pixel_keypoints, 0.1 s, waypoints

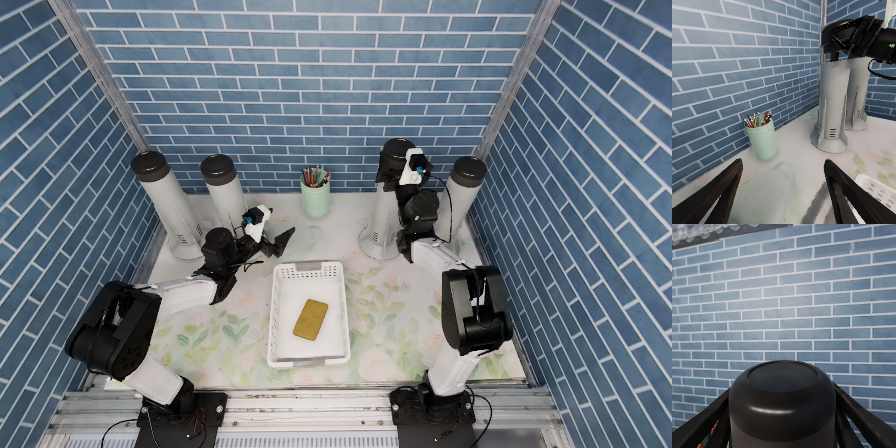R 165 -181 795, -13 -95 27, 99 -10 11, 86. L -156 -6 844, 65 -58 49, 75 59 -30, 87. Camera 881, 1 -64 -77

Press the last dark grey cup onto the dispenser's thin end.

R572460500541399500583395500 L410536500459515498430479501
